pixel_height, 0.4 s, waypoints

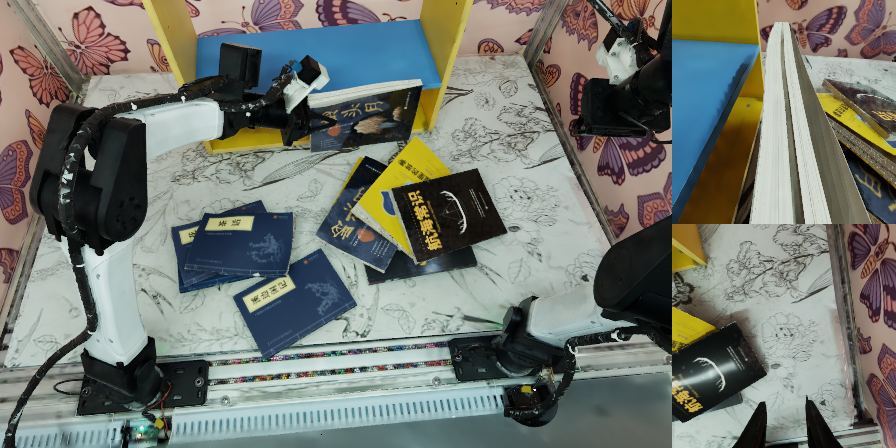R 381 464 423, 2 93 36, 100 1 -9, 28. L -13 569 542, 91 37 20, 22 -1 -98, 13. Camera 710, 0 87 49, 100 0 0

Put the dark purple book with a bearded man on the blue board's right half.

R556135242515513533511 L330105199470495481487
